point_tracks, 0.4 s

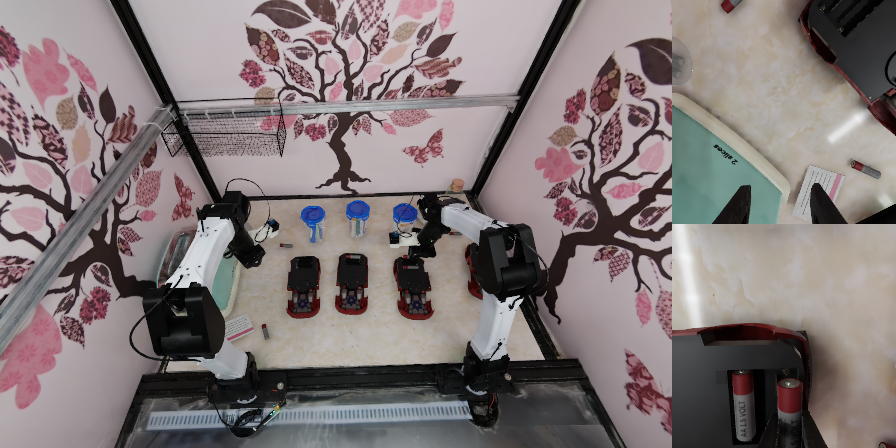R 260 108 929, -25 62 75, 4 -76 64, 13. L -250 105 815, 2 51 86, 73 58 -36, 39. Camera 860, -3 -65 -76
0: (429.4, 235.0, 0.839)
1: (412.5, 259.6, 0.918)
2: (411.1, 251.5, 0.939)
10: (239.9, 240.8, 0.711)
11: (259.2, 265.2, 0.804)
12: (247.0, 252.7, 0.826)

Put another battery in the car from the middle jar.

0: (429.2, 234.7, 0.840)
1: (412.0, 258.1, 0.922)
2: (411.1, 253.2, 0.935)
10: (239.9, 240.9, 0.711)
11: (259.2, 265.2, 0.804)
12: (247.1, 252.8, 0.825)
